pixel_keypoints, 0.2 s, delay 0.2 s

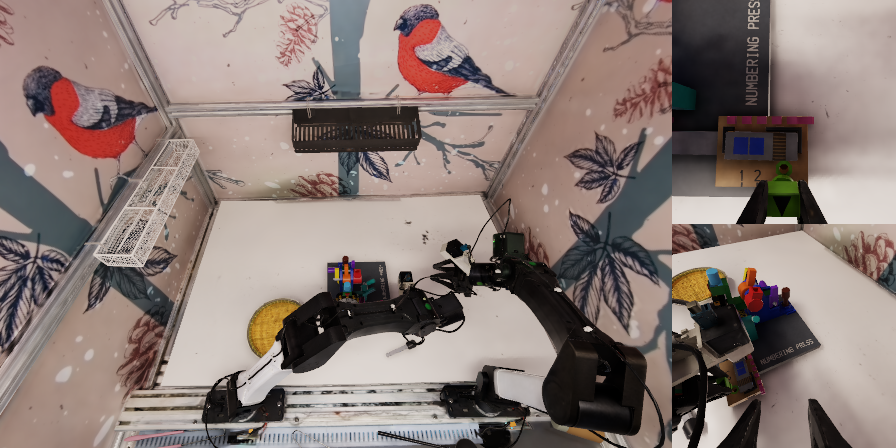R 275 133 796, -77 6 64, 42 -70 58, 30. L 190 255 841, 0 17 99, 100 -2 0, 20. Camera 883, -1 -64 -77

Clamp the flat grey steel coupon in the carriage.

R647575500598581503602564497 L575637509568629507561629508
